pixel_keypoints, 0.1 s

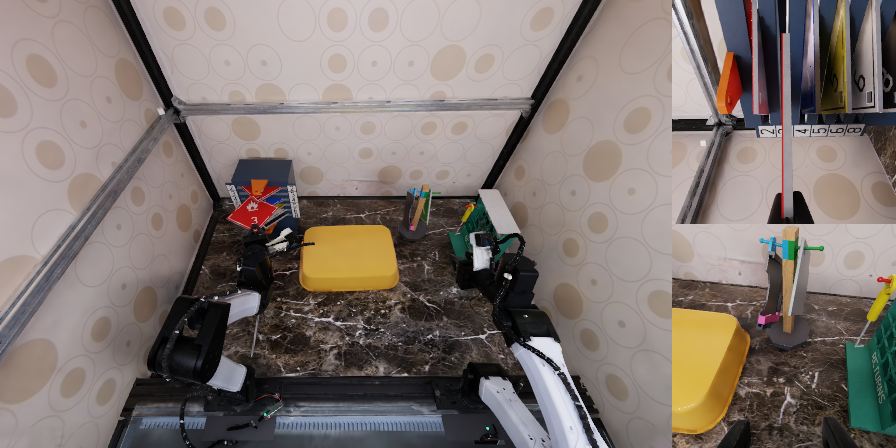R 341 91 757, -15 -42 89, 98 -14 10, 39. L -249 13 862, -29 -73 62, 0 64 76, 5. Camera 879, -1 -64 -77

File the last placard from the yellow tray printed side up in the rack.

R653591500613552499635547501 L425552499420508495419504503
